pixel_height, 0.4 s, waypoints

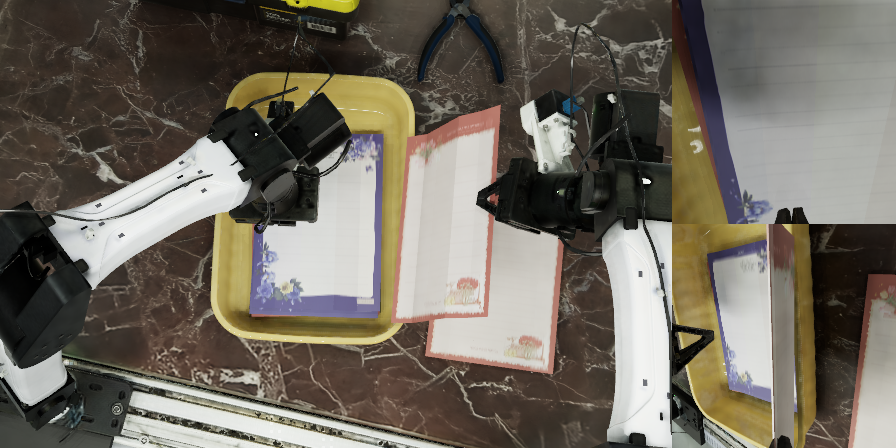R 167 879 214, -57 79 20, 79 60 -10, 0. L -66 1000 228, 7 100 -3, 100 -7 -5, 0. Camera 1078, 0 98 21, 100 0 0

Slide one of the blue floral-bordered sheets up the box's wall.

R530257128502508500499 L289218013501501499500
